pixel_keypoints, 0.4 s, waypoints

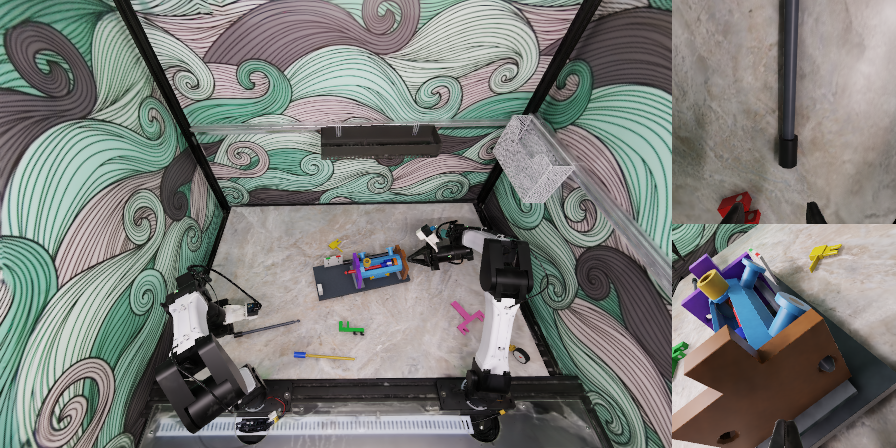R 268 125 972, -93 21 31, 22 -37 90, 0. L -320 310 825, 13 56 82, 25 78 -57, 36. Camera 905, -2 -64 -77

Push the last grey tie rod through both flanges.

R609543500574554500574550500 L375640505395676493395645504
